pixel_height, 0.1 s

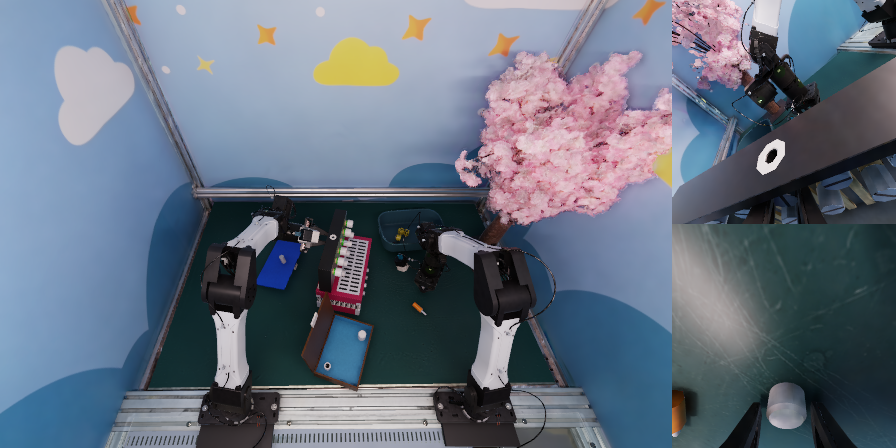R 310 888 485, 5 100 -6, 51 3 86, 37. L -4 705 538, 99 11 -12, -16 60 -79, 17. Camera 903, 1 76 65, 100 -1 0

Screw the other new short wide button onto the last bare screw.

R424284022505498504499 L332240199500500500493
